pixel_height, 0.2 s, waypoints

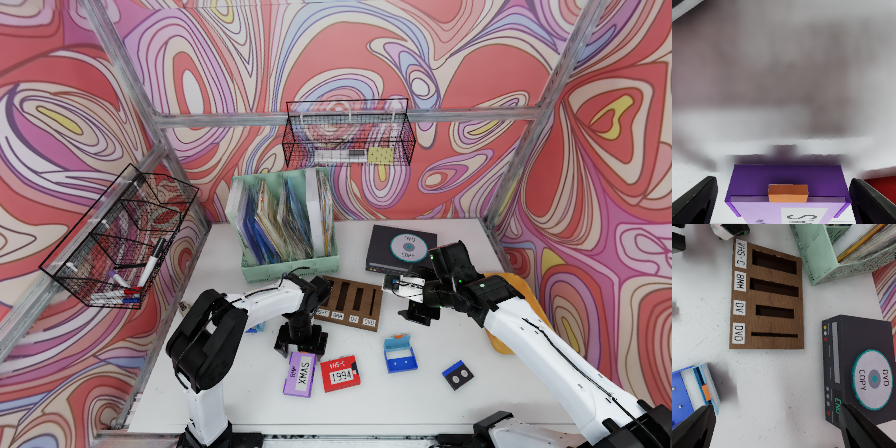R 152 644 378, -45 78 44, 23 -38 90, 82. L -120 821 303, -3 96 -27, 99 -1 -13, 89. Camera 843, -2 71 70, 100 3 0

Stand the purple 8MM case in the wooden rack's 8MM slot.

R406295199500500500500 L304355019500499500501
